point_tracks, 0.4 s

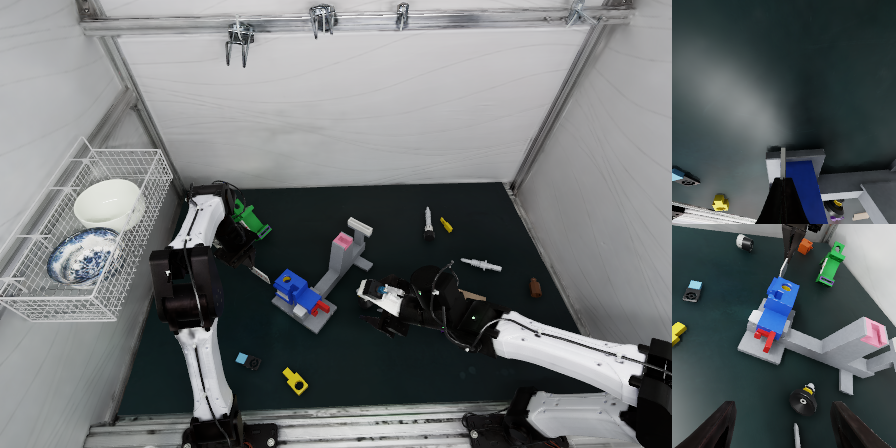R 78 173 774, -72 1 69, 33 -87 36, 68. L -228 109 928, 24 68 70, 59 -67 45, 3. Camera 875, -1 -64 -77
0: (419.3, 310.9, 0.692)
1: (365.1, 321.8, 0.759)
2: (376.8, 283.6, 0.790)
10: (229.3, 235.4, 0.844)
11: (253.0, 261.9, 0.933)
12: (246.8, 268.3, 0.922)

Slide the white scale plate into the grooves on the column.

0: (419.4, 310.7, 0.690)
1: (364.7, 322.1, 0.756)
2: (376.6, 283.4, 0.789)
10: (234.1, 240.2, 0.852)
11: (256.0, 268.7, 0.936)
12: (250.9, 274.1, 0.926)
